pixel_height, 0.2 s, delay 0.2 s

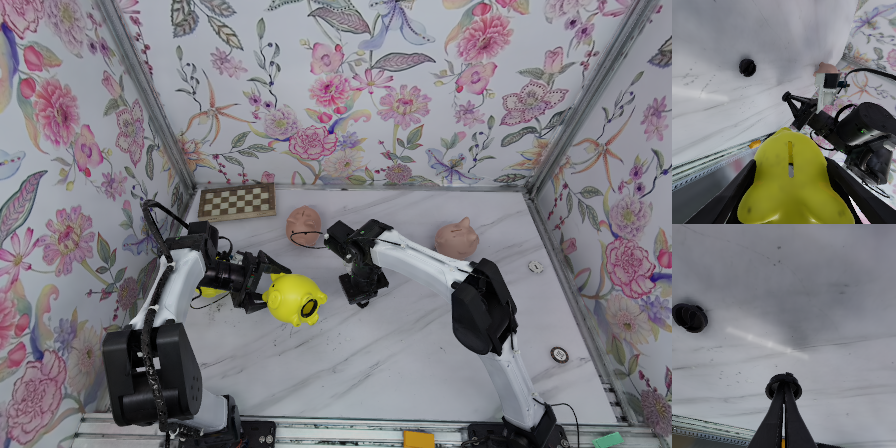R 54 818 435, 0 100 0, 93 0 36, 1. L -133 697 402, 83 54 12, 39 -72 57, 73. Camera 884, -1 77 64, 100 1 0

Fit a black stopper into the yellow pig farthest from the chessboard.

R360302087519495512499 L279286187500500500461
